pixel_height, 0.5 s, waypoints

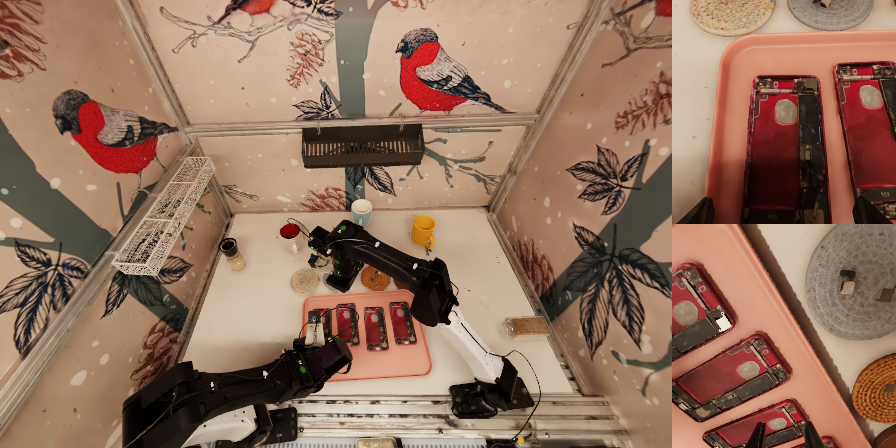R -6 759 423, 1 100 -1, 47 0 88, 21. L -85 812 282, -1 71 70, 100 0 1, 78. Camera 863, -3 74 67, 100 4 0

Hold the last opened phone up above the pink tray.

R344287104500500500501 L320342029500500500501
